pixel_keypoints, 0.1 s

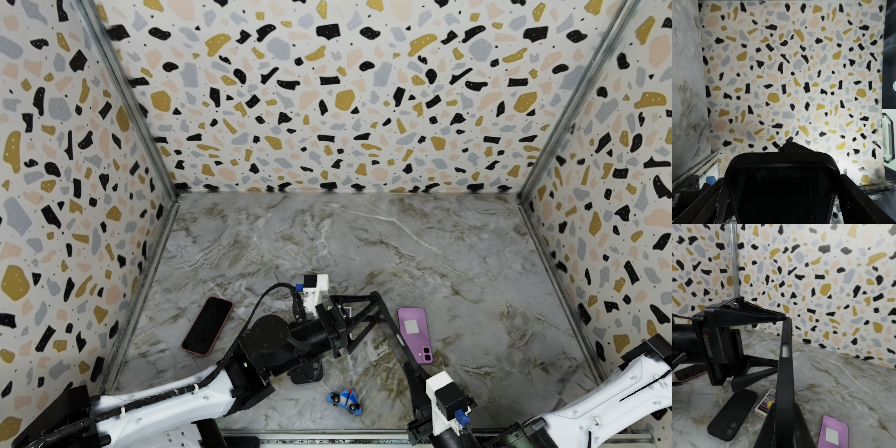R 121 231 591, -41 -70 58, 91 -36 21, 8. L 60 156 663, 90 -37 21, -7 -61 -79, 74. Camera 889, 1 -65 -76

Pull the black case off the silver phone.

R619845490565733491576724489 L479668506541611510541640493
